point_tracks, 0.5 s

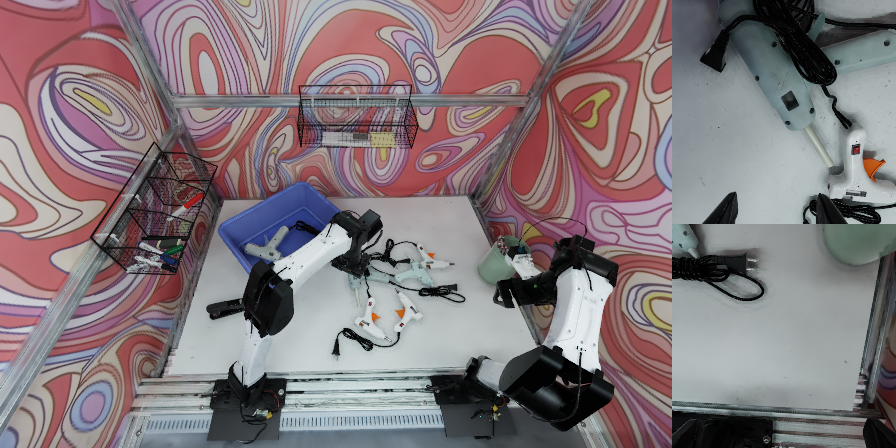R 474 196 729, -2 47 89, 100 -7 6, 93. L 43 144 848, 3 55 83, 89 36 -27, 47. Camera 886, 0 -63 -77
0: (546.2, 285.8, 0.622)
1: (494.3, 299.8, 0.725)
2: (535.1, 296.0, 0.732)
10: (350.6, 252.7, 0.748)
11: (360.0, 275.2, 0.839)
12: (340.2, 266.4, 0.857)

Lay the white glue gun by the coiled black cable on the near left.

0: (546.2, 285.9, 0.622)
1: (494.2, 299.8, 0.725)
2: (535.0, 296.0, 0.732)
10: (380.8, 274.2, 0.746)
11: (386.3, 297.1, 0.832)
12: (365.1, 290.8, 0.844)
